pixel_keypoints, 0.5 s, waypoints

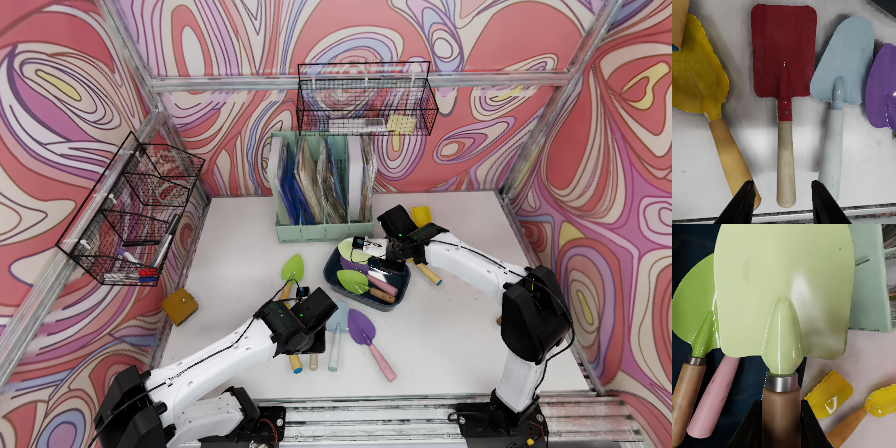R 139 94 901, -19 23 95, 23 -93 28, 22. L -66 288 771, 10 43 90, 99 -9 -7, 38. Camera 872, -2 -63 -78

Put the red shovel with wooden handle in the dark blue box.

R561559545547569545548557538 L470671563491677554467680554
